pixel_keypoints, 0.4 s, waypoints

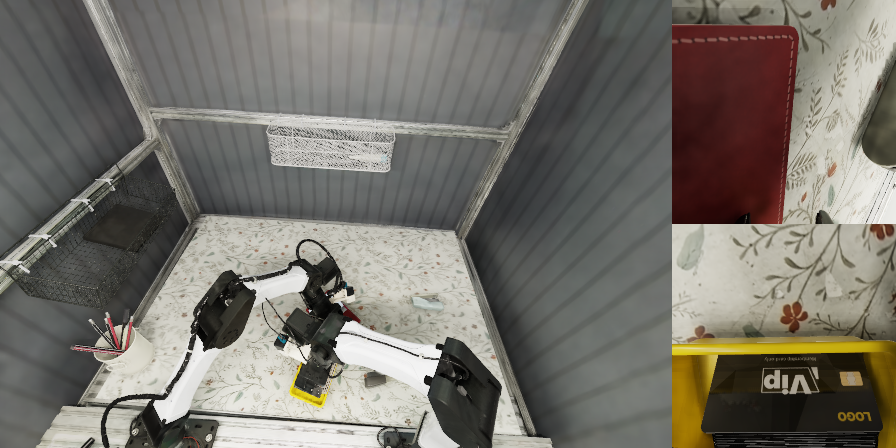R -54 378 706, -19 66 73, 34 -66 68, 91. L 8 329 825, 52 84 18, 51 -13 -85, 29. Camera 843, 3 -70 -71

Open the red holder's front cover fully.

R481694521466748518483681522 L483604513509652509499646518
